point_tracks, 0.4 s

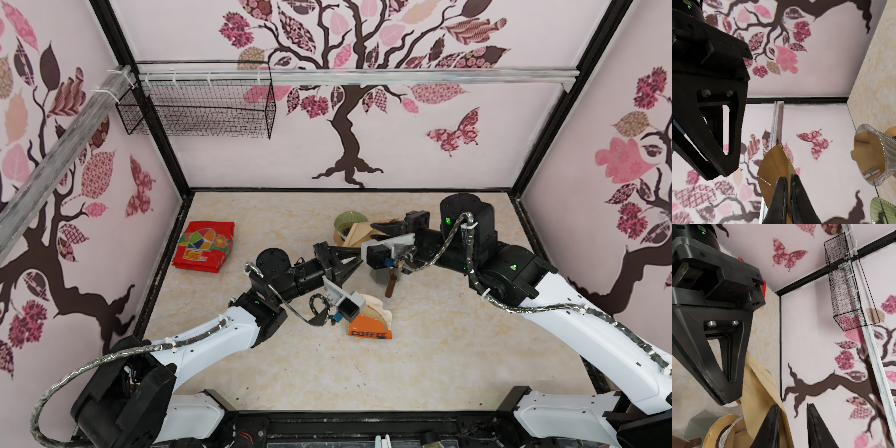R 81 15 675, -73 -21 65, 0 -95 -30, 20. L 51 61 717, 91 -36 20, 6 59 80, 1. Camera 885, 0 -65 -76
0: (436.4, 247.9, 0.597)
1: (378.1, 242.0, 0.681)
2: (378.9, 221.9, 0.668)
10: (305.9, 277.7, 0.694)
11: (361.1, 257.1, 0.726)
12: (361.1, 251.6, 0.709)

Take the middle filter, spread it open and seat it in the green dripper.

0: (438.7, 255.0, 0.608)
1: (384.4, 253.1, 0.699)
2: (383.8, 233.4, 0.690)
10: (306.4, 277.5, 0.694)
11: (361.6, 257.3, 0.726)
12: (361.6, 251.9, 0.710)
